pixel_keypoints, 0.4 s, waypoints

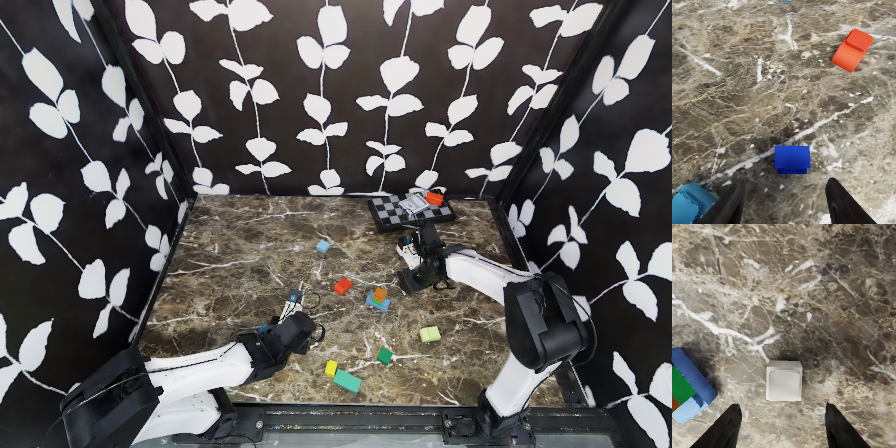R 217 168 952, -15 37 92, 92 -30 27, 59. L -103 264 864, 13 -6 99, 98 18 -12, 58. Camera 898, 1 -64 -77

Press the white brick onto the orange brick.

R587576529558594527584580527 L448679500474655500448646499
